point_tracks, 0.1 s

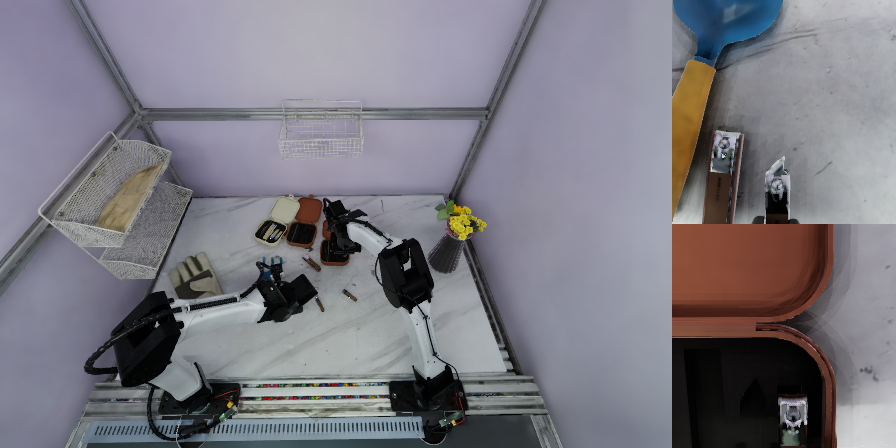R 32 92 1016, 0 38 92, 100 3 -1, 11. L -158 240 873, -13 17 98, 96 -21 16, 10. Camera 883, 0 -63 -78
0: (346.2, 238.3, 0.905)
1: (340.8, 249.3, 1.016)
2: (349.3, 249.6, 1.016)
10: (282.4, 306.1, 0.756)
11: (289.5, 300.6, 0.875)
12: (279.8, 303.1, 0.870)

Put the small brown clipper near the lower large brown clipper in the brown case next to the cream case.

0: (346.2, 238.3, 0.905)
1: (342.3, 249.4, 1.016)
2: (347.8, 249.6, 1.016)
10: (285.4, 291.8, 0.774)
11: (290.2, 290.2, 0.892)
12: (283.9, 291.6, 0.889)
